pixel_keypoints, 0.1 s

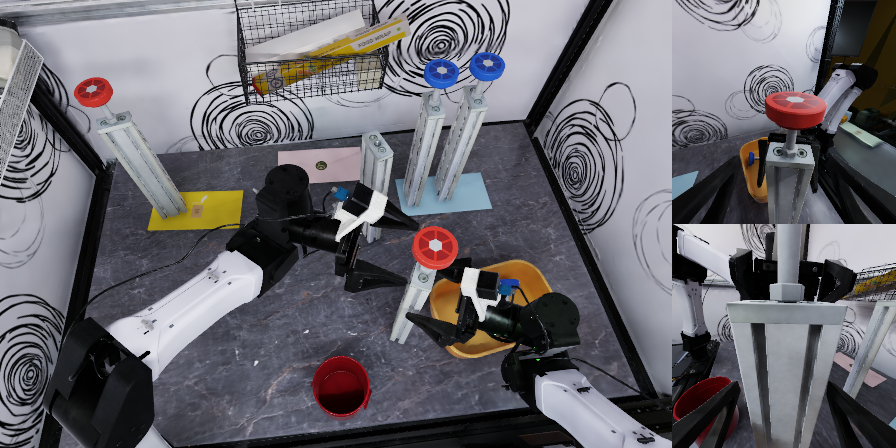R 137 108 668, -94 -30 15, 34 -82 46, 89. L 97 40 595, 96 25 -14, -28 81 -52, 92. Camera 865, -1 -50 -87

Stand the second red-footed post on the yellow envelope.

R678650482593658483613561484 L479517535543604533565501522
